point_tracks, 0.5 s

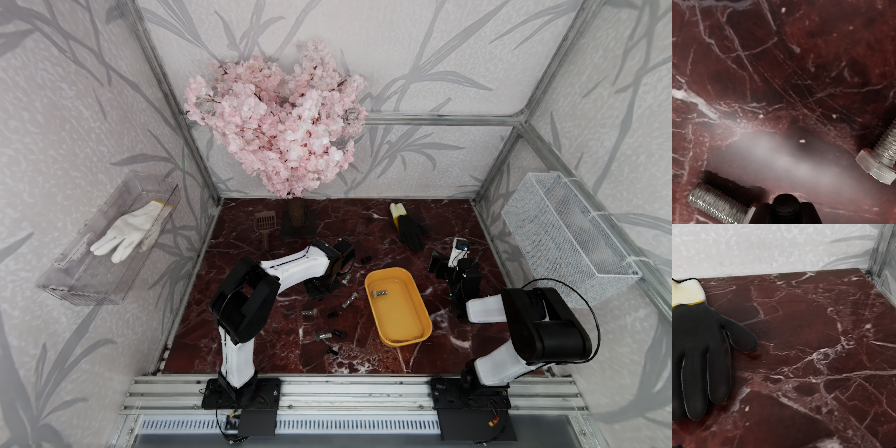R 380 108 922, 16 -50 85, 99 12 -12, 92. L -57 222 882, -18 55 82, 90 -25 36, 11. Camera 880, 1 -63 -77
0: (456.5, 280.2, 0.820)
1: (431.8, 253.9, 0.928)
2: (466.3, 258.3, 0.915)
10: (323.4, 278.7, 0.784)
11: (322.6, 291.3, 0.888)
12: (313.8, 294.5, 0.877)

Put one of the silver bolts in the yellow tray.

0: (456.5, 280.2, 0.820)
1: (431.9, 253.9, 0.928)
2: (466.4, 258.3, 0.915)
10: (344.4, 270.8, 0.736)
11: (344.4, 283.5, 0.842)
12: (338.4, 285.6, 0.838)
